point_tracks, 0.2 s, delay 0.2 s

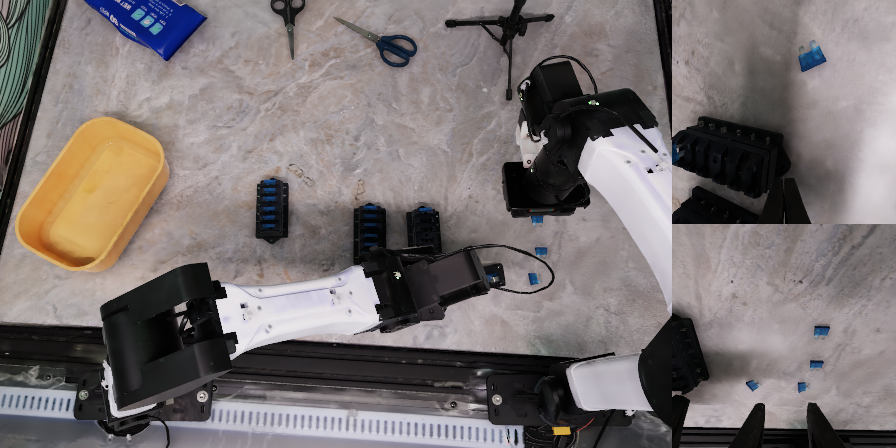R 272 -24 773, 6 32 95, 100 -4 -6, 28. L 136 76 823, 32 -8 95, 15 99 3, 0. Camera 845, -3 -31 -95
0: (554.1, 172.9, 0.660)
1: (510.4, 207.8, 0.775)
2: (544.7, 206.4, 0.772)
10: (411.5, 289.2, 0.709)
11: (427.1, 280.7, 0.823)
12: (425.1, 267.7, 0.823)

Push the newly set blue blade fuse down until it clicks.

0: (494.0, 170.8, 0.677)
1: (460.1, 205.3, 0.792)
2: (492.9, 204.6, 0.789)
10: (412.8, 285.7, 0.715)
11: (428.7, 275.3, 0.828)
12: (426.6, 262.4, 0.827)
